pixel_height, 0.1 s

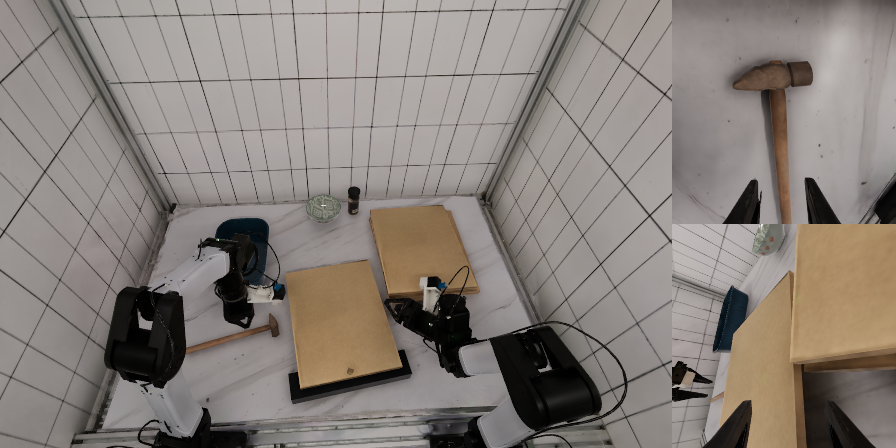R 152 842 431, -65 39 65, 57 81 9, 55. L -235 841 395, 5 99 -15, 26 -16 -95, 31. Camera 919, 0 76 65, 100 0 0

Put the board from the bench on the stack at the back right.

R394306077500500500501 L244318081501499501501
